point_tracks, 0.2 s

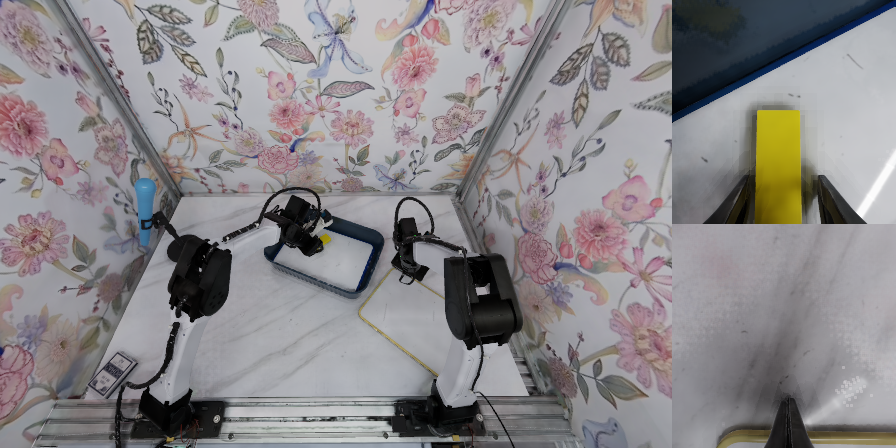R 243 148 891, 24 37 90, 78 48 -41, 0. L -67 70 938, 42 30 86, 62 60 -51, 47. Camera 794, 0 -64 -77
0: (411.0, 260.5, 0.784)
1: (408.1, 268.0, 0.895)
2: (413.6, 271.4, 0.887)
10: (297.2, 235.3, 0.835)
11: (322.1, 250.8, 0.921)
12: (310.6, 238.3, 0.955)

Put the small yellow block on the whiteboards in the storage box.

0: (406.5, 263.6, 0.782)
1: (403.6, 269.8, 0.895)
2: (409.1, 273.0, 0.888)
10: (286.4, 224.2, 0.765)
11: (314.7, 241.3, 0.852)
12: (301.8, 228.7, 0.885)
